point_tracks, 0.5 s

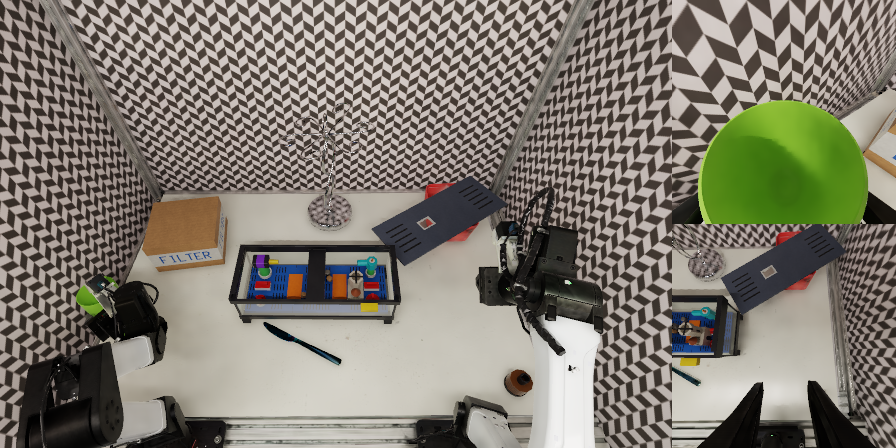R 310 115 703, 0 7 100, 100 -1 0, 46. L -542 189 840, -84 -16 52, 50 -60 62, 79. Camera 889, -1 -63 -78
0: (523.6, 288.9, 0.584)
1: (475.2, 282.0, 0.703)
2: (508.3, 281.8, 0.703)
10: (135.1, 318.8, 0.778)
11: (125.7, 288.6, 0.871)
12: (88.1, 319.7, 0.809)

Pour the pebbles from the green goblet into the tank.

0: (523.5, 289.0, 0.584)
1: (475.0, 282.2, 0.704)
2: (508.3, 282.0, 0.703)
10: (133.2, 317.1, 0.776)
11: (120.7, 283.1, 0.859)
12: (86.7, 314.2, 0.808)
